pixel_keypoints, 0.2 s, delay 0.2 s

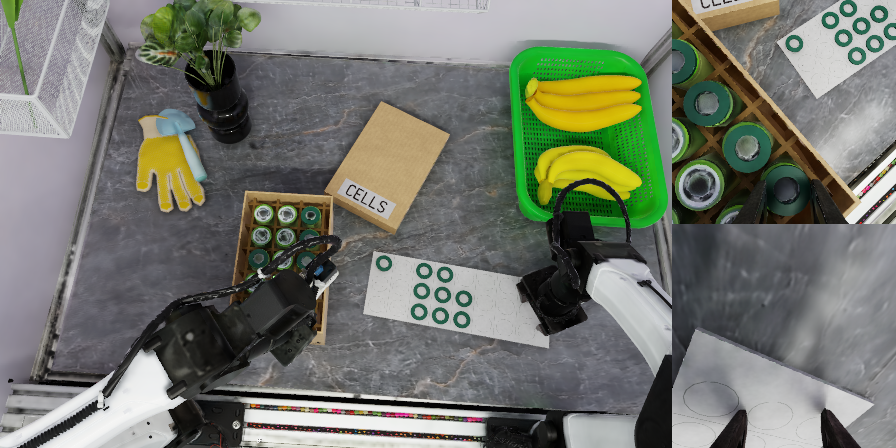R 357 159 883, -1 44 90, 36 84 -40, 50. L -52 131 736, 35 -2 93, 70 67 -25, 30. Camera 901, 0 -34 -94

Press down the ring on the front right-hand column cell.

R724601502686605503707662500 L426657494482652492452605497
